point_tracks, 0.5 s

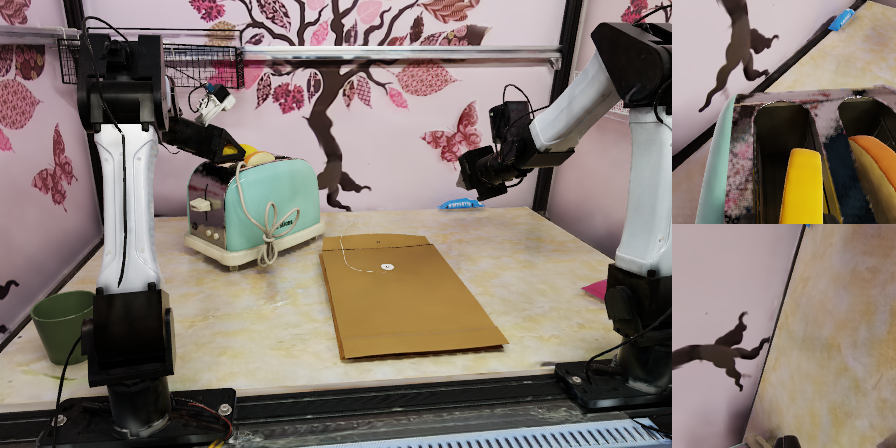R 272 -89 987, -29 15 95, 31 95 -6, 0. L -214 -154 973, 69 18 70, 66 25 -71, 28. Camera 399, 0 -94 -34
0: (497.1, 168.0, 0.874)
1: (460.9, 178.4, 0.988)
2: (463.9, 187.2, 0.987)
10: (182.5, 133.0, 0.888)
11: (240.6, 152.9, 0.955)
12: (229.1, 149.9, 0.990)

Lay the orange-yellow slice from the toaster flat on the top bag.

0: (497.1, 168.1, 0.874)
1: (460.9, 178.4, 0.988)
2: (463.9, 187.2, 0.987)
10: (182.5, 133.3, 0.888)
11: (239.4, 153.1, 0.958)
12: (230.3, 150.8, 0.985)
